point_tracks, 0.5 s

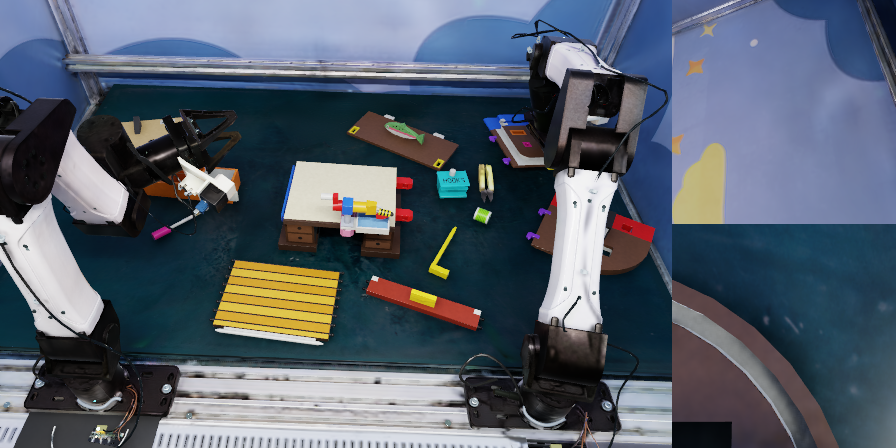R 439 -142 1006, 39 56 73, 19 73 -66, 41. L -168 -152 793, 86 -45 25, -8 35 93, 56. Camera 686, 0 -68 -74
0: (550.3, 109.6, 0.918)
1: (547.4, 143.6, 1.026)
2: (562.1, 163.0, 0.986)
10: (157.9, 159.9, 0.763)
11: (232.3, 140.4, 0.828)
12: (226.7, 114.8, 0.757)

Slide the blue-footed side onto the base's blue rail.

0: (527.9, 89.8, 0.890)
1: (518.3, 127.8, 0.998)
2: (522.2, 135.4, 0.988)
10: (161.1, 156.7, 0.766)
11: (234.5, 136.9, 0.832)
12: (229.4, 111.1, 0.761)
